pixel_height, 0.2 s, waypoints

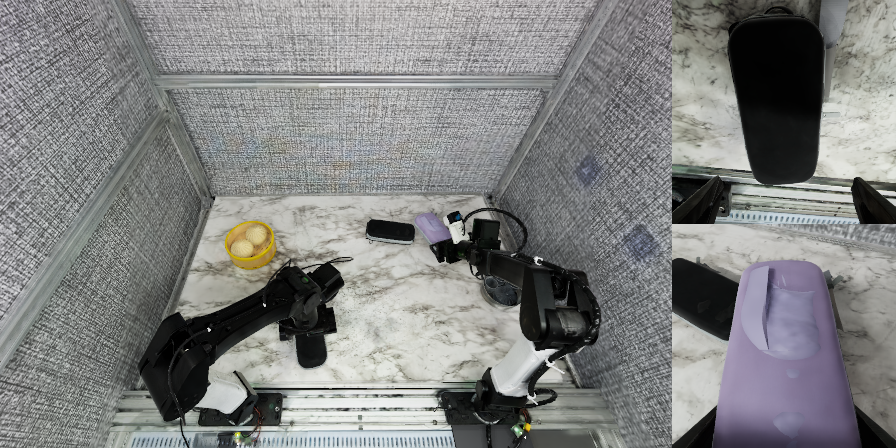R 353 805 578, -28 66 70, 94 3 35, 83. L -69 786 282, 2 100 -1, 99 -2 15, 90. Camera 887, 0 77 64, 100 0 0

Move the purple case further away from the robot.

R444240094507499500490 L310332100500500500501
